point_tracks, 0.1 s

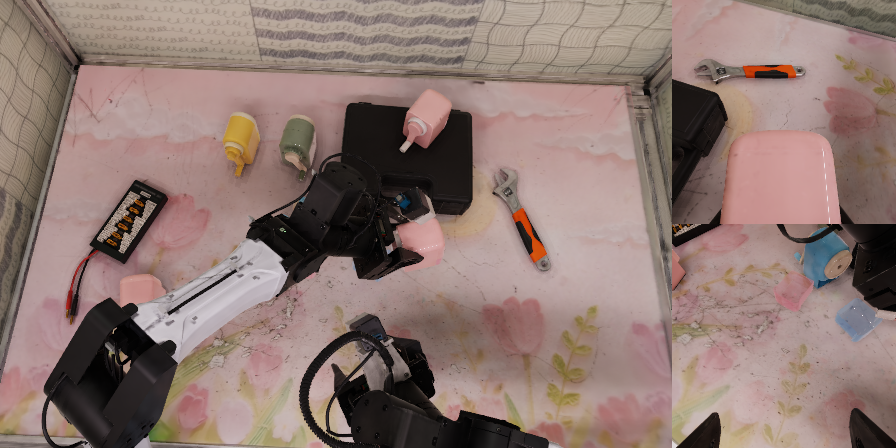R 36 178 715, -41 -34 85, 86 -44 24, 76. L 110 27 810, 82 8 57, 22 87 -44, 54. Camera 911, 0 -35 -94
0: (410.2, 415.7, 0.614)
1: (331.9, 376.1, 0.704)
2: (393.1, 340.0, 0.727)
10: (344.2, 236.5, 0.742)
11: (415.6, 264.3, 0.794)
12: (402.1, 220.7, 0.827)

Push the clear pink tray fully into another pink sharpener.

0: (416.1, 418.7, 0.623)
1: (343.9, 381.5, 0.722)
2: (404.1, 345.6, 0.738)
10: (365.9, 208.5, 0.736)
11: (426.8, 202.7, 0.810)
12: (414.9, 185.9, 0.820)
